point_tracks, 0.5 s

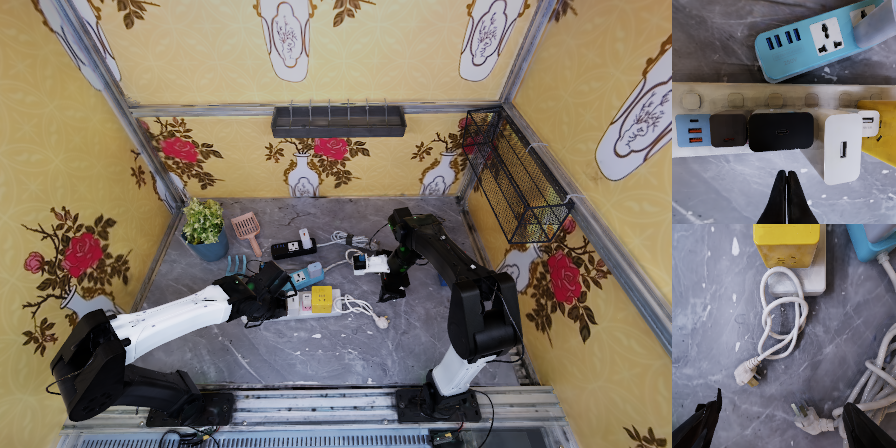R 123 168 835, -36 66 66, -4 -72 70, 88. L -165 236 838, 13 34 93, 98 -16 -8, 0. Camera 882, -1 -65 -76
0: (402.1, 259.3, 0.756)
1: (383.2, 301.8, 0.797)
2: (377.6, 268.5, 0.872)
10: (261.3, 304.3, 0.727)
11: (280.4, 307.8, 0.837)
12: (273.5, 308.8, 0.839)

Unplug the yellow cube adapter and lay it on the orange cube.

0: (386.2, 265.7, 0.767)
1: (356.0, 303.3, 0.796)
2: (352.3, 268.8, 0.868)
